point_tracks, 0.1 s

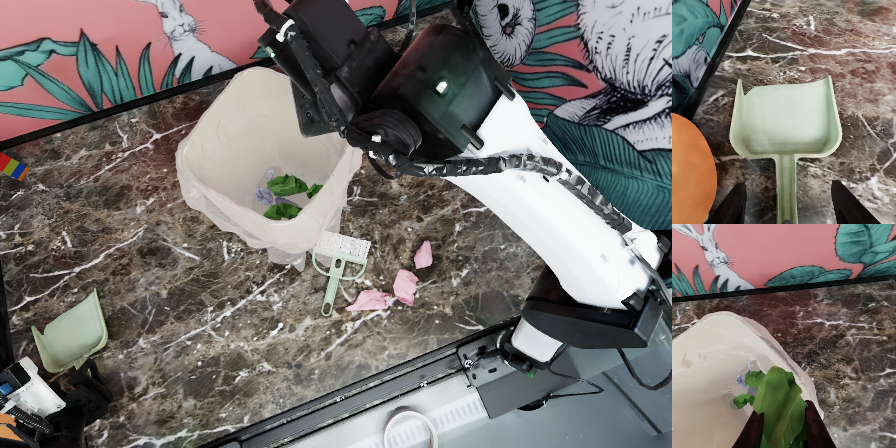R -8 -167 479, -21 -41 89, 96 -23 12, 24. L -435 254 640, -40 -41 82, 84 -53 14, 57. Camera 750, 0 -28 -96
0: (353.8, 102.0, 0.372)
1: (312.1, 92.7, 0.476)
2: (346.8, 85.8, 0.481)
10: (58.8, 440.6, 0.541)
11: (94.6, 364.2, 0.645)
12: (51.0, 391.3, 0.634)

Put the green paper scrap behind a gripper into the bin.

0: (320.2, 130.1, 0.402)
1: (296.8, 119.9, 0.511)
2: (326.3, 113.4, 0.513)
10: (58.8, 440.6, 0.541)
11: (94.2, 364.4, 0.645)
12: (51.2, 391.1, 0.634)
